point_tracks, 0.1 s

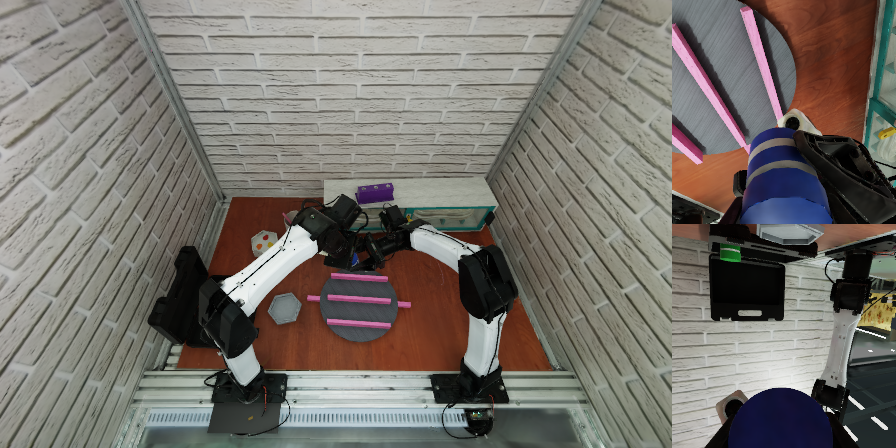R 43 110 801, -92 38 -9, 37 78 -51, 44. L 39 96 772, 34 38 86, 27 -92 30, 44. Camera 879, 0 -63 -78
0: (387.0, 245.5, 0.812)
1: (346.3, 252.2, 0.817)
2: (354.9, 270.5, 0.785)
10: (335.0, 244.1, 0.669)
11: (352.4, 246.9, 0.782)
12: (346.7, 268.4, 0.762)

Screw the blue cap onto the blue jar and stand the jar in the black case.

0: (386.7, 245.4, 0.812)
1: (346.2, 252.8, 0.815)
2: (354.2, 269.8, 0.786)
10: (334.4, 244.9, 0.671)
11: (350.7, 250.4, 0.782)
12: (346.1, 267.8, 0.765)
